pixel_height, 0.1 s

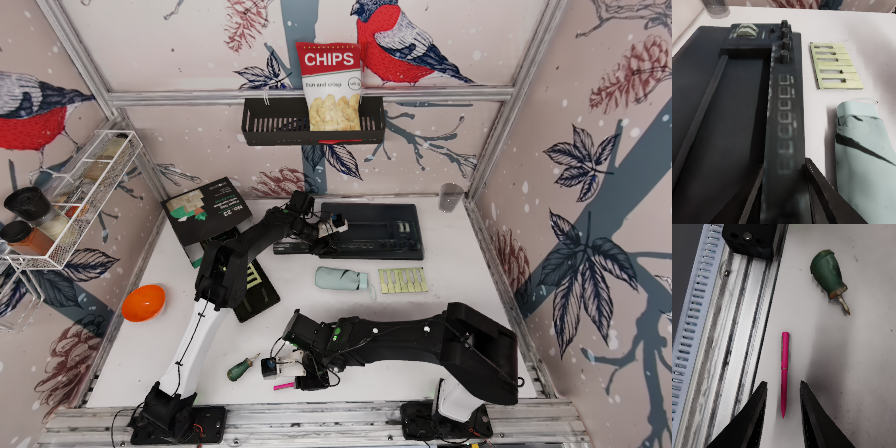R -94 815 216, -47 87 -10, -20 0 98, 31. L 0 829 612, 76 64 2, 5 -2 -100, 36. Camera 874, 0 76 65, 100 0 0

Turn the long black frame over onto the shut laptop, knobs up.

R297377060500500500499 L337247043499500501483
